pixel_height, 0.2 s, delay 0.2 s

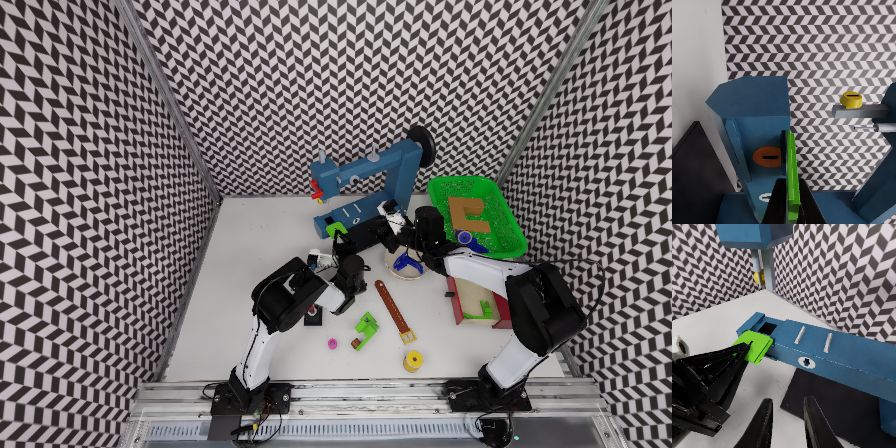R 106 689 540, -74 33 58, 62 0 79, 25. L -6 729 546, -27 -2 96, 1 -100 -1, 6. Camera 884, -1 78 63, 100 2 0

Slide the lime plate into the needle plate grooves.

R375227195500500500499 L338235150499500500494
